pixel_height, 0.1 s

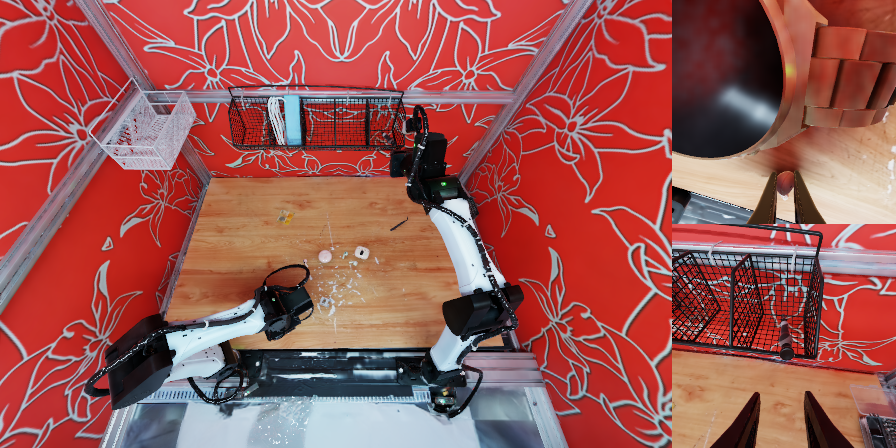R 189 500 541, -13 40 91, 99 0 14, 35. L -157 835 116, -2 100 -1, 87 2 50, 15. Camera 850, 1 86 51, 100 -1 0

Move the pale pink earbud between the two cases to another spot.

R399154350500500500501 L286326017501500498521
